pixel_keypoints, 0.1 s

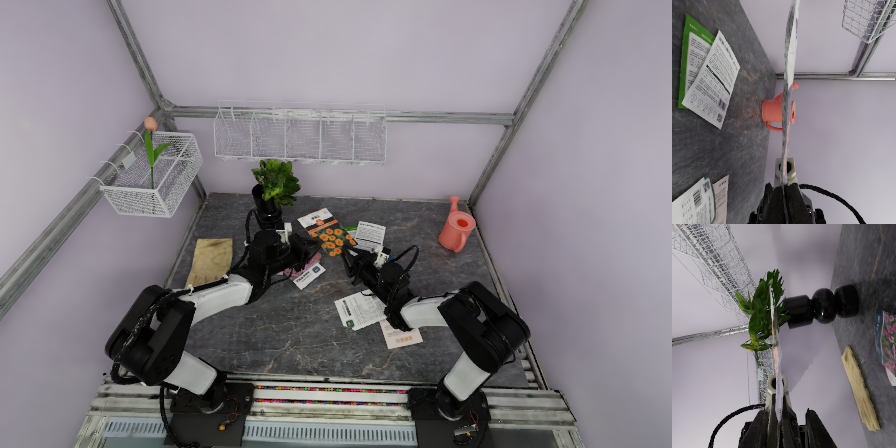R 27 80 834, -64 -59 49, -18 74 65, 24. L -50 56 830, 76 -31 58, 24 -69 -69, 1. Camera 867, 2 -65 -76

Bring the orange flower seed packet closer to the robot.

R538581503513530502509548508 L448552500484526504482531497
